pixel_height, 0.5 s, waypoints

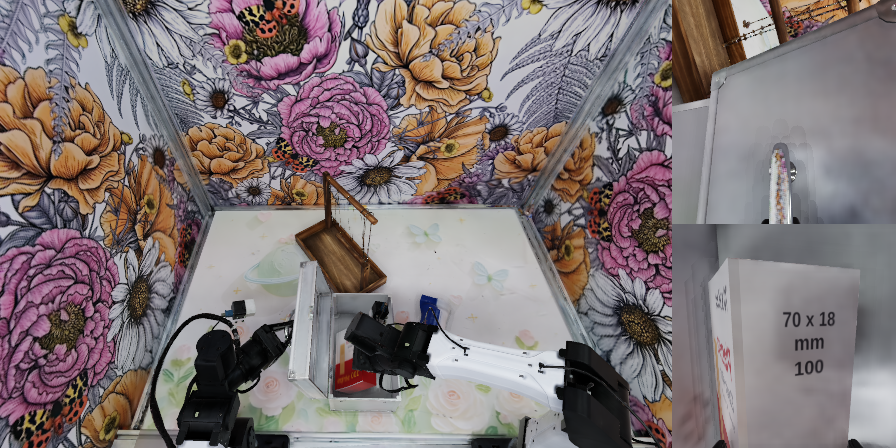R 52 794 254, -27 93 26, 96 29 -5, 55. L -114 693 288, 66 27 70, 40 -92 -3, 8. Camera 892, -2 77 64, 100 3 0

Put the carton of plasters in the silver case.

R385345192499498490499 L293327200500500500492
